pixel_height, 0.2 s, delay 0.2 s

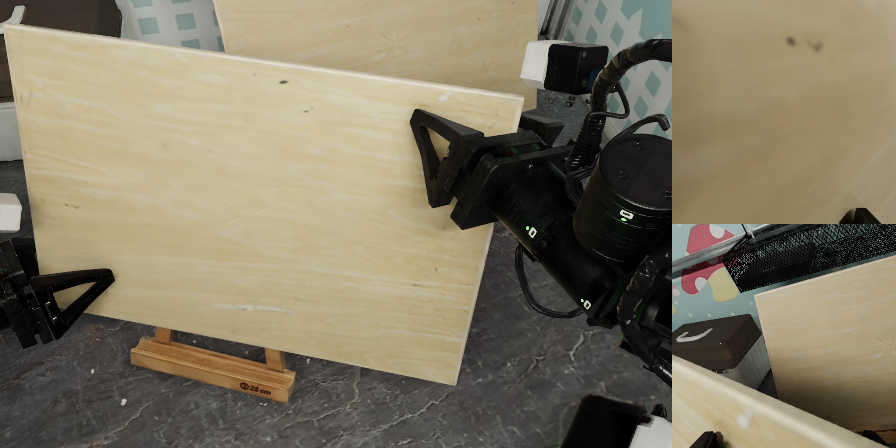R 100 373 382, -49 3 87, 83 32 46, 64. L -258 563 358, 82 14 55, 57 -33 -76, 63. Camera 728, 0 81 59, 100 0 0

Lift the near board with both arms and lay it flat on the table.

R498097375492479499495 L127265190488485500496
